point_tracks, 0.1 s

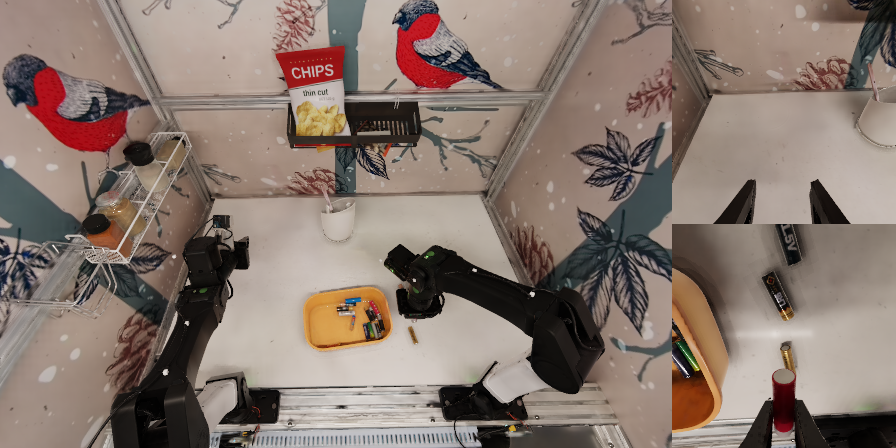R 209 246 780, 7 67 74, 100 -5 -5, 13. L -268 45 799, 5 -46 89, 100 3 -4, 37. Camera 858, -1 -63 -77
0: (420.4, 293.9, 0.691)
1: (407.5, 315.9, 0.781)
2: (420.0, 315.5, 0.779)
10: (221.2, 266.2, 0.693)
11: (248.8, 240.7, 0.798)
12: (228.5, 240.2, 0.801)

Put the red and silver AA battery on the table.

0: (435.7, 295.7, 0.721)
1: (420.1, 316.0, 0.812)
2: (429.7, 315.4, 0.812)
10: (221.2, 266.2, 0.693)
11: (248.9, 240.7, 0.798)
12: (228.5, 240.1, 0.800)
